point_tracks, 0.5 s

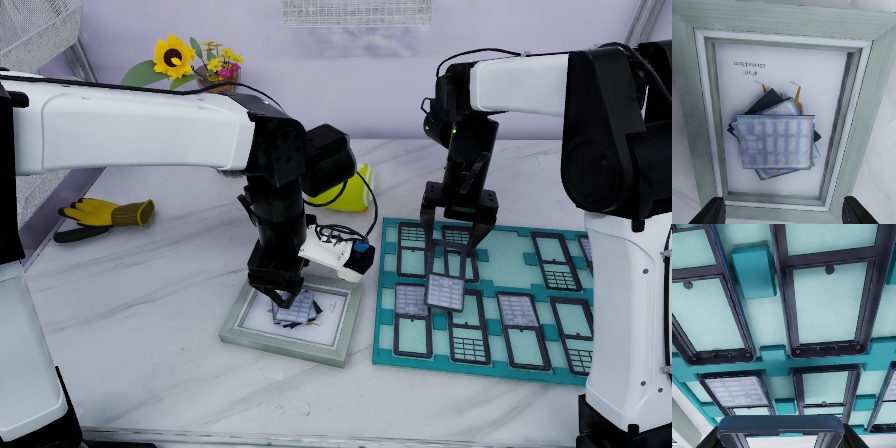R 176 34 659, -7 89 45, 97 17 -18, 53. L -64 82 599, 3 71 70, -19 69 -70, 60. Camera 558, -2 -73 -68
0: (465.5, 172.8, 0.604)
1: (425.7, 241.5, 0.665)
2: (473.7, 249.9, 0.652)
10: (280.7, 221.3, 0.515)
11: (282.8, 305.8, 0.571)
12: (297.7, 260.9, 0.627)

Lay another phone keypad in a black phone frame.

0: (500.6, 158.6, 0.650)
1: (467.4, 227.1, 0.705)
2: (504.9, 230.9, 0.696)
10: (281.4, 230.2, 0.537)
11: (280.7, 311.6, 0.591)
12: (295.8, 268.4, 0.648)
